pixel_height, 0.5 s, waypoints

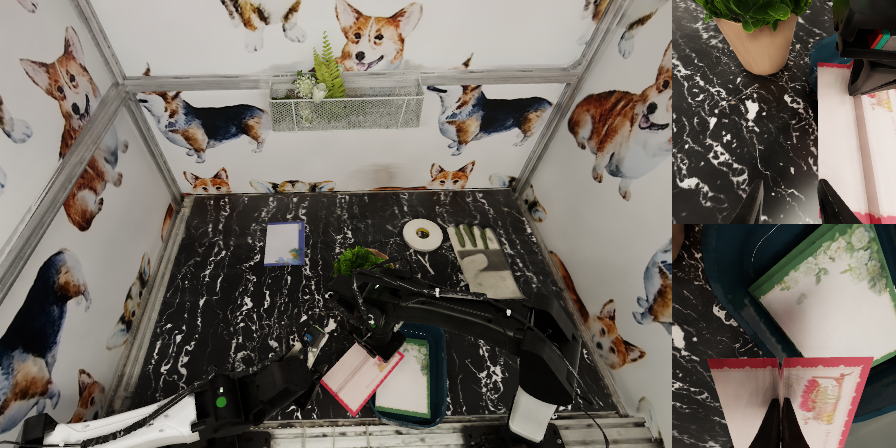R 78 779 292, 1 100 -2, 72 -2 -69, 2. L -49 758 258, 47 65 59, 79 -1 -62, 41. Camera 894, 0 77 64, 100 1 0

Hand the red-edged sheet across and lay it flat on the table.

R373349115501500501498 L311361139501496501501
